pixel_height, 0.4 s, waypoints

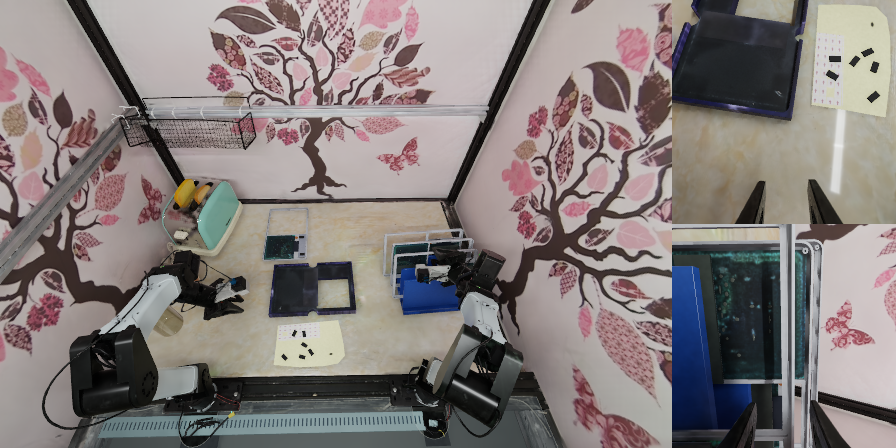R 303 726 473, -32 42 85, -3 -90 43, 38. L -298 783 340, 59 80 11, 20 -1 -98, 29. Camera 892, -1 77 64, 100 1 0

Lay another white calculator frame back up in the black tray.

R436254171501500500462 L239305109500500500499
